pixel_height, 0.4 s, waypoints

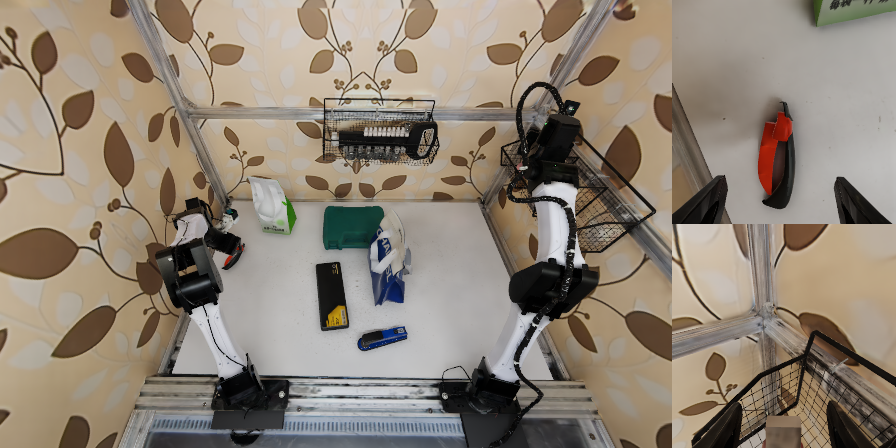R 579 439 667, 58 17 80, 81 -1 -59, 59. L -386 812 570, 14 94 32, 93 -2 -35, 77. Camera 888, 0 77 64, 100 1 0

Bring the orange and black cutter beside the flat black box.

R548138452501500500502 L236251015499501500499
